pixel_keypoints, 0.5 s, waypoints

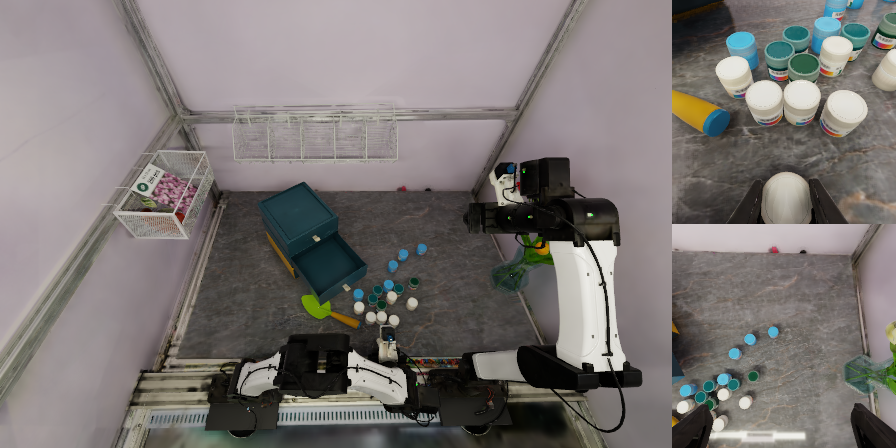R 359 -14 656, -2 -1 100, 100 -2 2, 89. L 133 354 810, -2 -30 96, 100 0 2, 32. Camera 891, 1 -62 -78

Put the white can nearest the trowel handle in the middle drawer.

R684490500627492500672491500 L554711439551661448536661447
